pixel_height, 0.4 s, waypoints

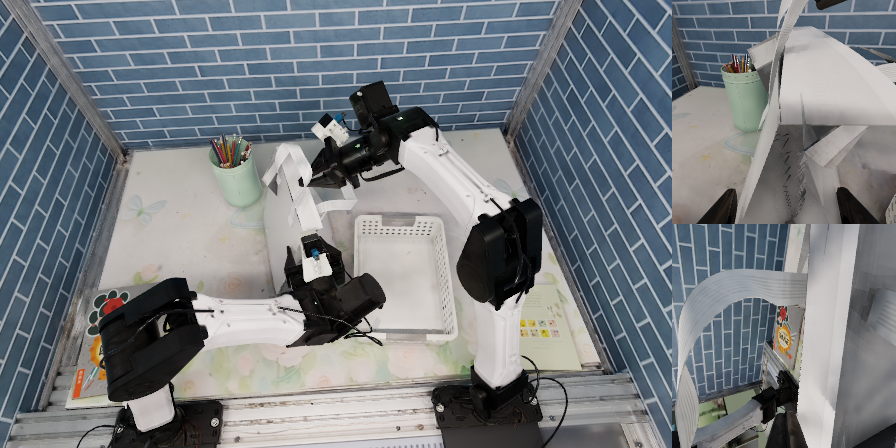R -67 587 486, -87 47 -11, 45 87 21, 0. L -71 692 399, -33 13 93, 94 1 33, 62. Camera 860, -1 83 55, 100 1 0

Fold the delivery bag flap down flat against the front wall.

R306183262501500499500 L306248169499500500494
